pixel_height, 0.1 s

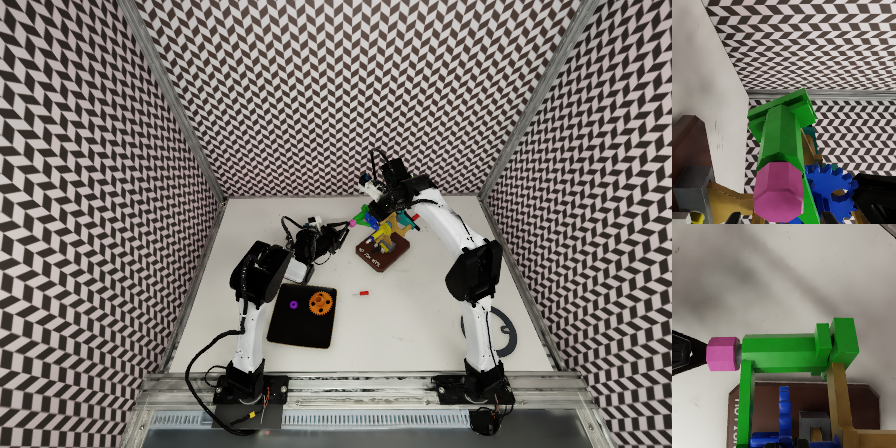R 110 690 607, -38 84 39, 71 -1 70, 5. L 21 758 593, 74 2 67, 1 -100 2, 34. Camera 881, -1 78 63, 100 2 0

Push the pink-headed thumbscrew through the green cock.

R372211192501500501495 L346228122500499500499
